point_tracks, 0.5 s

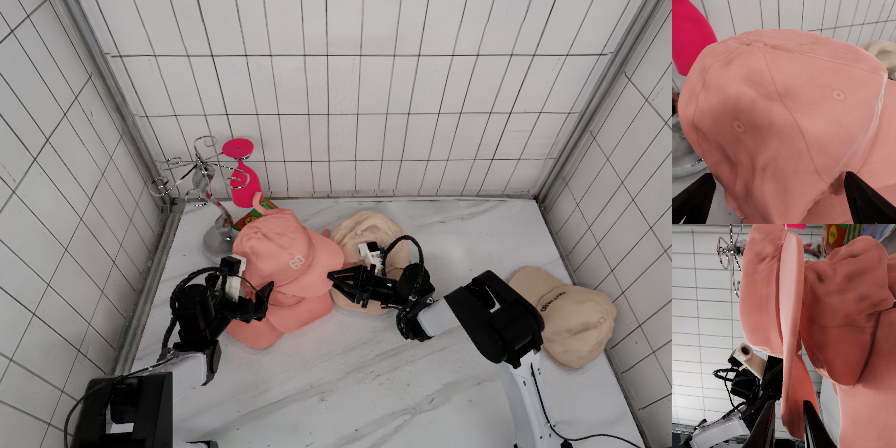R -6 125 897, -98 -20 8, -5 58 81, 20. L -191 125 889, 38 -49 78, 92 30 -26, 91. Camera 903, 0 -64 -77
0: (385.3, 290.1, 0.887)
1: (333.7, 274.8, 0.881)
2: (332.9, 282.8, 0.913)
10: (218.6, 315.4, 0.796)
11: (273.0, 288.0, 0.875)
12: (230.4, 271.2, 0.904)

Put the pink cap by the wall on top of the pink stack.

0: (385.4, 290.2, 0.888)
1: (334.6, 267.2, 0.853)
2: (332.3, 289.5, 0.941)
10: (218.5, 315.3, 0.796)
11: (272.9, 287.9, 0.875)
12: (230.4, 271.1, 0.903)
